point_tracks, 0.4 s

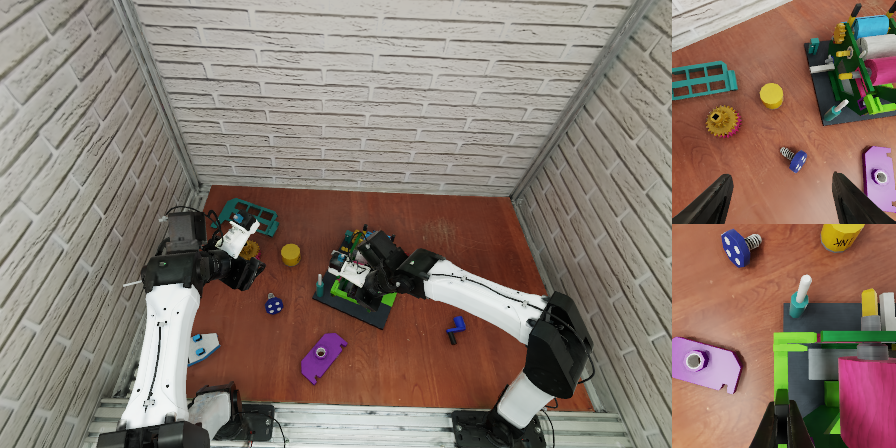R 44 171 837, -48 37 80, 40 -71 57, 9. L -197 80 757, 35 1 94, 84 45 -31, 72. Camera 905, 4 -61 -79
0: (382.3, 281.7, 0.742)
1: (351.5, 297.8, 0.829)
2: (355.8, 288.1, 0.845)
10: (210.7, 265.5, 0.645)
11: (263.7, 269.7, 0.743)
12: (232.7, 250.0, 0.772)

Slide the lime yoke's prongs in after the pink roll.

0: (383.9, 278.6, 0.746)
1: (353.9, 293.1, 0.837)
2: (356.9, 286.4, 0.848)
10: (210.7, 265.5, 0.645)
11: (263.8, 269.8, 0.743)
12: (232.7, 250.0, 0.772)
